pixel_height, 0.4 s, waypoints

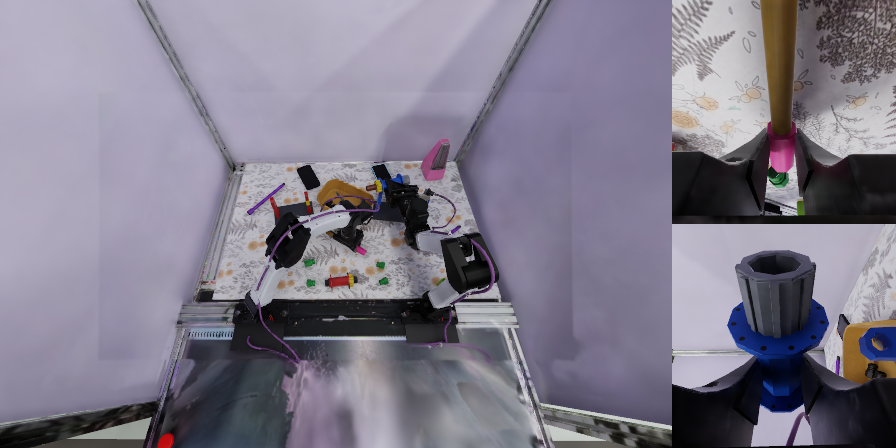R 184 737 608, -18 -1 98, 0 100 1, 34. L 61 932 434, -1 100 3, 54 -2 84, 24. Camera 958, -2 86 51, 100 2 0

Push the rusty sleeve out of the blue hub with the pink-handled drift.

R388184221500500500466 L356250015499500501476
